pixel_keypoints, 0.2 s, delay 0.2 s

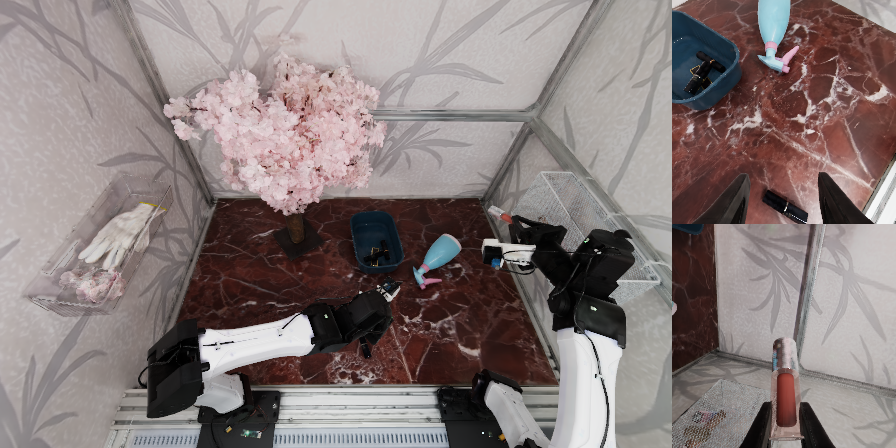R 402 1 646, -13 -61 78, -13 -77 -62, 22. L 112 223 740, 54 4 84, 69 56 -47, 49. Camera 889, 1 -63 -78

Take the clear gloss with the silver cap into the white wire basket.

R768505449735474461738462486 L537696540549664573526664541
